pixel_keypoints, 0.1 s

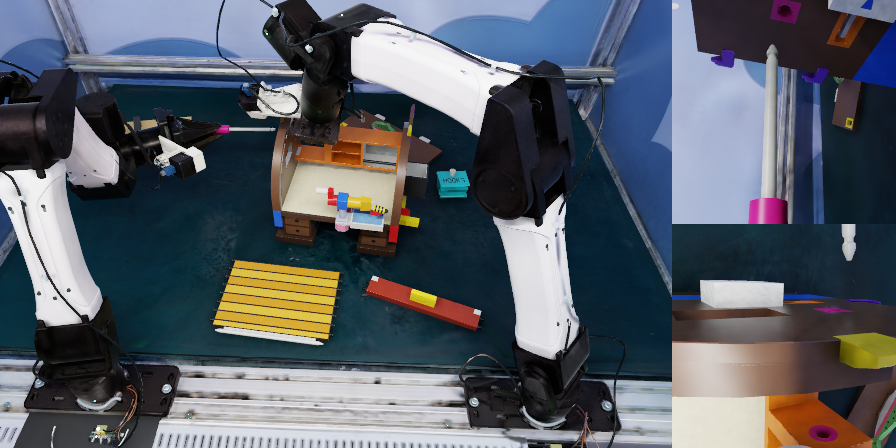R -36 -150 809, -14 24 96, 13 -96 26, 23. L -217 -165 891, 91 -28 30, 5 80 60, 13. Camera 686, 0 -68 -74

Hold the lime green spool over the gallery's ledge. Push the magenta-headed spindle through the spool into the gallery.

R482315524470368527473352518 L310382510380365499378352505
